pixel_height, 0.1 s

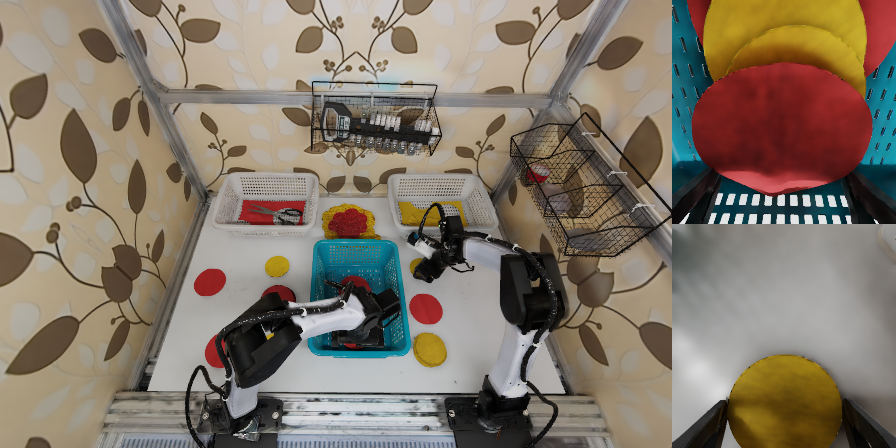R 291 886 516, -30 92 26, 65 0 76, 81. L 57 868 274, -1 100 4, 100 1 -2, 88. Camera 900, 0 79 62, 100 0 0

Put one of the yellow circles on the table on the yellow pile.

R425266035499502499496 L355337064499500500497
